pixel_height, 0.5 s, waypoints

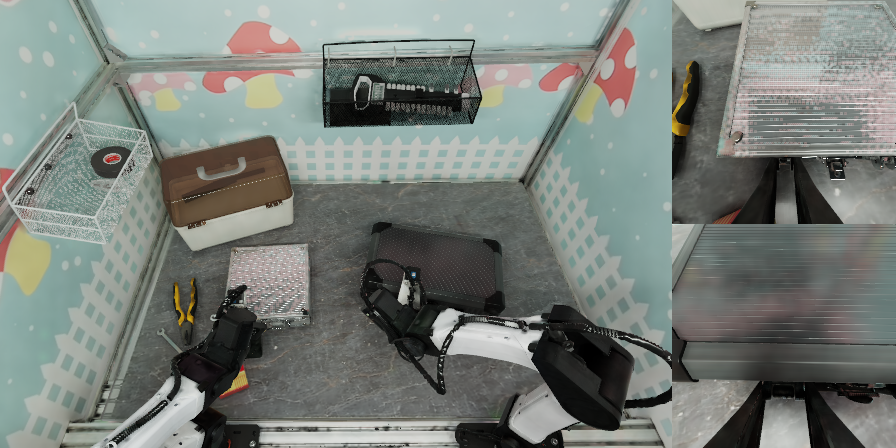R 156 824 402, 13 71 69, 98 0 -19, 34. L -217 836 354, -4 72 70, 100 0 5, 14. Camera 883, -1 78 62, 100 1 0

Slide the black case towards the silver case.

R374308070501485511466 L246329048500500500486
